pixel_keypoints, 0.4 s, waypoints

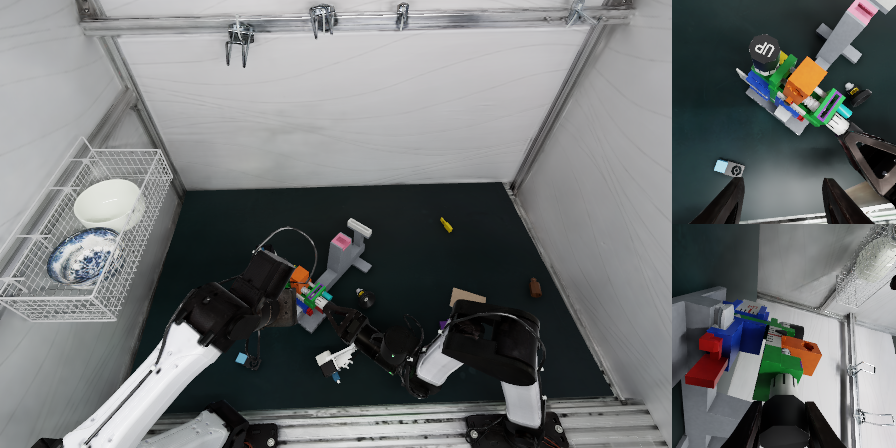R -13 202 812, -78 -49 39, -15 -46 -88, 30. L -120 164 714, 10 14 99, 99 -6 -9, 59. Camera 875, -1 -64 -77

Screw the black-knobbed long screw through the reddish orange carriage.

R537677500491639480497620519 L423629501463618500422621501
